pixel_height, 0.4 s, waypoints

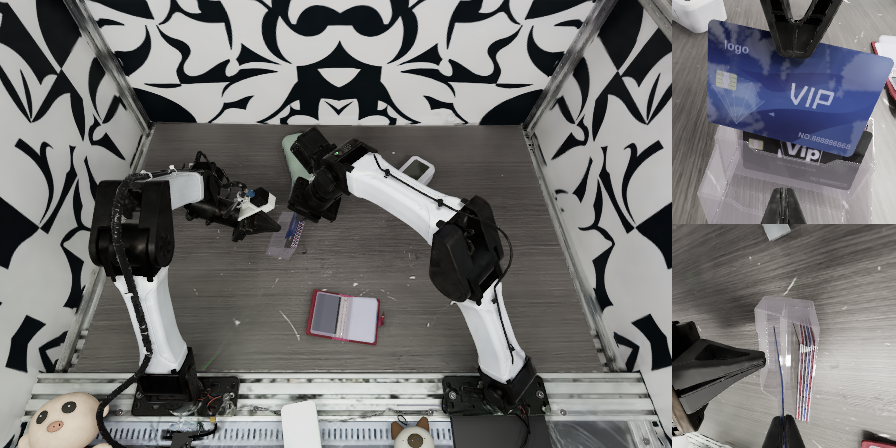R -71 717 448, -42 90 9, 88 43 -20, 1. L -139 783 455, 87 49 -4, -3 -3 -100, 0. Camera 839, 1 86 51, 100 -1 0

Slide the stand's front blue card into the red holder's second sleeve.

R307212152499499499499 L273223081502500502500
